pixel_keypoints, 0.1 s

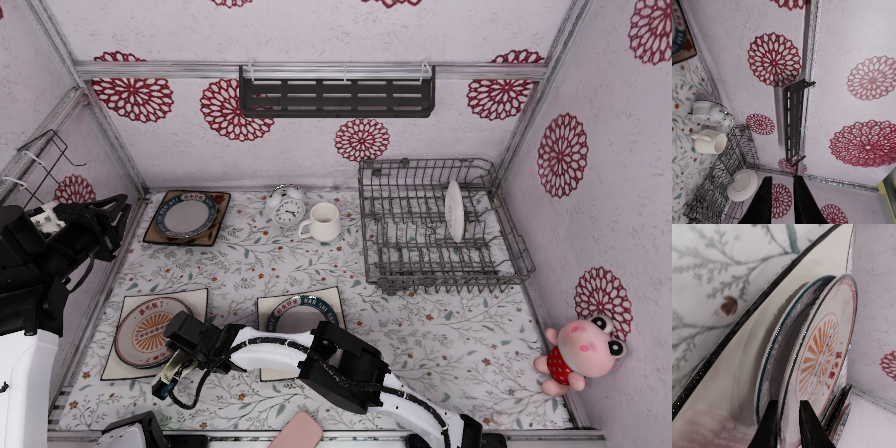R -365 278 865, -69 19 70, -60 -68 -42, 17. L -377 -34 654, 25 -62 75, 4 -77 -64, 17. Camera 896, 0 -63 -78

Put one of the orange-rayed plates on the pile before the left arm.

R367680496351685498337670494 L233539500284456497291485503
